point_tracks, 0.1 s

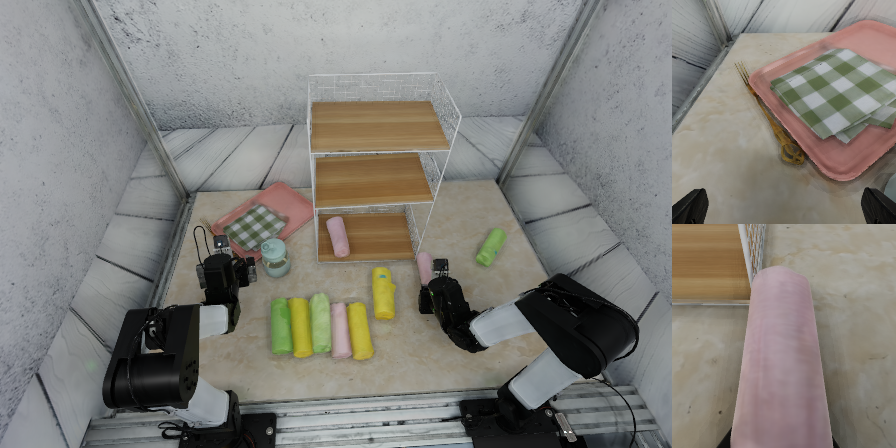R 266 179 915, -1 -25 97, 100 -2 0, 35. L -295 104 889, -26 -37 89, 97 -12 23, 93. Camera 830, 0 -64 -76
0: (444.5, 308.7, 0.799)
1: (420.6, 287.7, 0.915)
2: (440.0, 287.3, 0.916)
10: (226.7, 285.6, 0.782)
11: (249.7, 259.0, 0.902)
12: (206.9, 265.1, 0.876)

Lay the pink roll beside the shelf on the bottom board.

0: (446.3, 309.1, 0.787)
1: (428.2, 288.2, 0.903)
2: (435.4, 288.0, 0.903)
10: (226.7, 285.6, 0.782)
11: (249.6, 258.9, 0.902)
12: (206.9, 265.1, 0.876)
